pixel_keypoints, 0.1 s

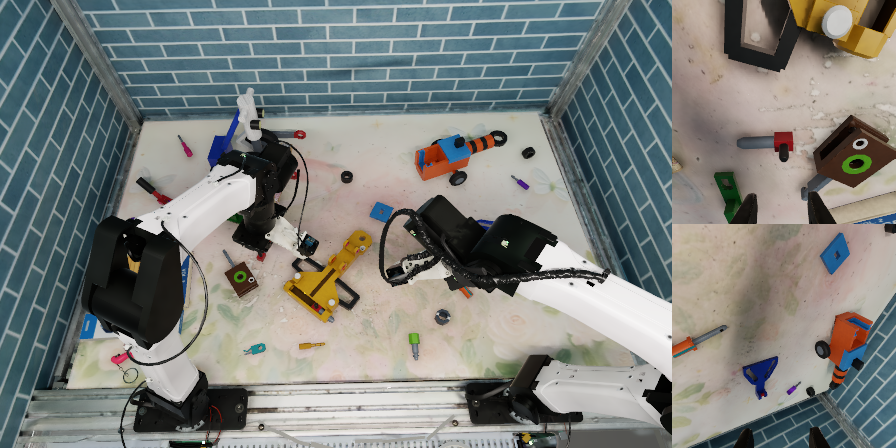R 200 41 727, 11 -7 99, -37 -93 -3, 31. L -150 38 850, -10 47 88, -38 80 -47, 31. Camera 833, -1 -51 -86

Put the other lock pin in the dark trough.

R626550500619557500606512500 L421486510416544507428511511
